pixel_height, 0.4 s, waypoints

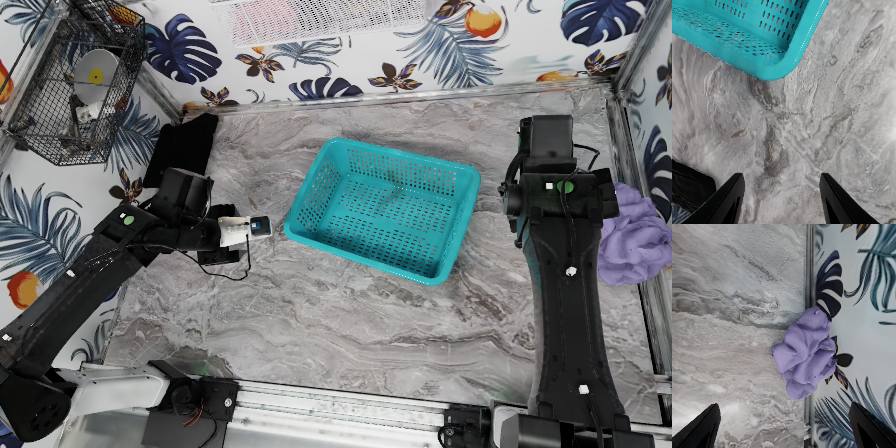R 210 625 304, 43 82 37, 90 -43 -10, 93. L -361 679 331, 16 93 34, 5 34 -94, 54. Camera 843, -21 88 43, 97 24 0

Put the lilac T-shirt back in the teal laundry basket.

R565202219500500500501 L223226190509492495501
